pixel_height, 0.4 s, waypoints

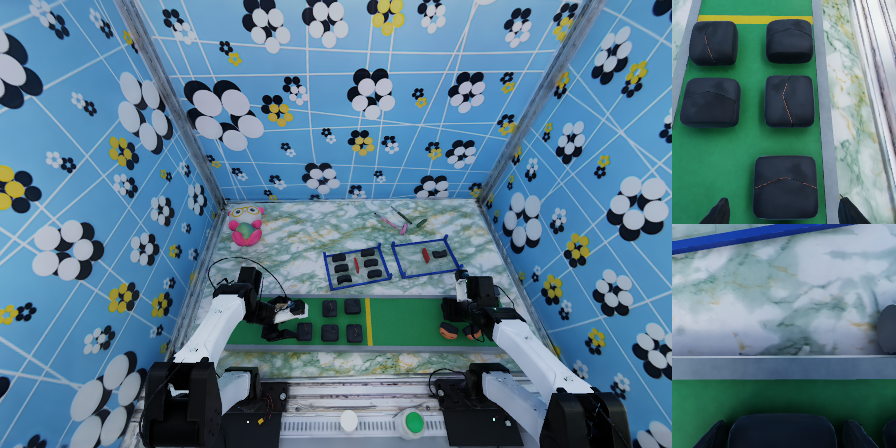R 368 843 348, 1 87 49, 100 0 -2, 66. L -121 787 274, 71 71 -1, 0 -1 -100, 63. Camera 893, -1 77 63, 100 1 0

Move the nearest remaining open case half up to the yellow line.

R454307048500500500472 L296325106500500500499
